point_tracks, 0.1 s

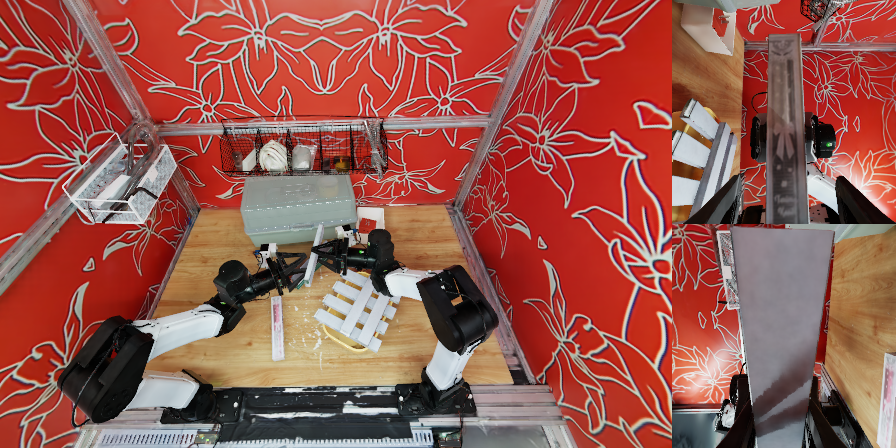R -54 85 780, -99 -8 13, 4 69 72, 32. L -90 113 753, 88 -35 32, -1 -68 -73, 66. Camera 859, -3 -67 -74
0: (358.9, 257.7, 0.765)
1: (316.1, 247.9, 0.761)
2: (317.7, 259.2, 0.799)
10: (261.2, 282.9, 0.715)
11: (301.8, 255.4, 0.722)
12: (304.8, 273.4, 0.785)

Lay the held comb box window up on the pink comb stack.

0: (359.0, 257.5, 0.764)
1: (316.2, 248.6, 0.762)
2: (317.5, 258.3, 0.795)
10: (265.9, 282.7, 0.715)
11: (306.4, 255.5, 0.720)
12: (309.4, 273.5, 0.783)
